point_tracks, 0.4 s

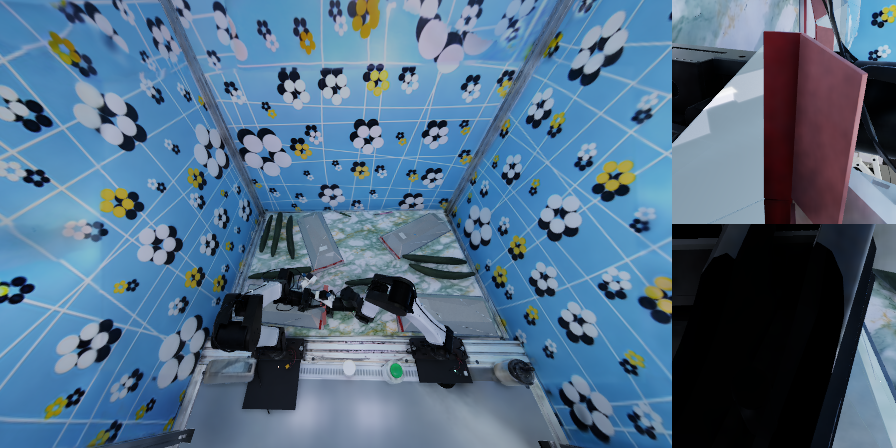R -99 348 878, -97 6 23, 11 -76 64, 19. L -57 325 815, 95 26 16, 29 -59 -76, 1. Camera 915, -4 -65 -76
0: (340.1, 304.2, 0.851)
1: (312.7, 307.8, 0.866)
2: (314.3, 298.7, 0.891)
10: (292.9, 297.9, 0.795)
11: (322.6, 303.0, 0.807)
12: (321.4, 304.5, 0.823)

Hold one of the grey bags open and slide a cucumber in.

0: (339.8, 303.3, 0.849)
1: (311.8, 308.4, 0.858)
2: (314.0, 295.8, 0.892)
10: (293.0, 297.8, 0.796)
11: (322.5, 303.2, 0.808)
12: (321.3, 304.5, 0.823)
